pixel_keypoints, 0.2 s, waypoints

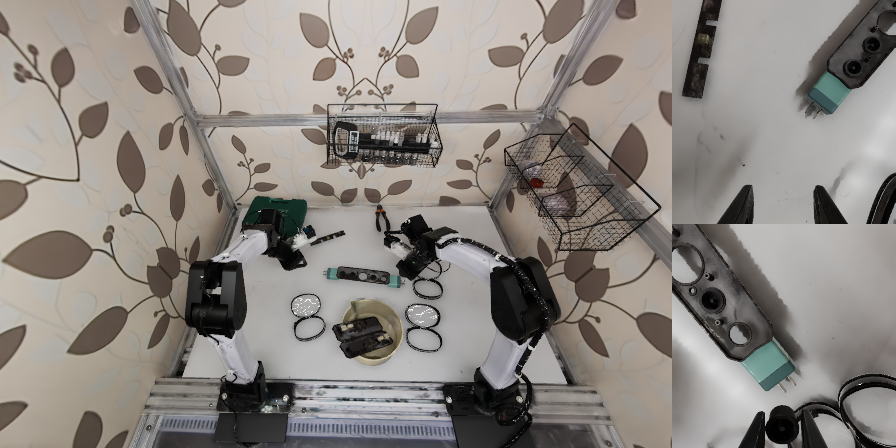R 226 157 922, -15 48 86, 72 -54 43, 20. L -118 120 944, 47 37 80, 51 62 -59, 37. Camera 887, -4 -66 -75

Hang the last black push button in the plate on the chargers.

R578550505560575503565566501 L448526536472554531465533536
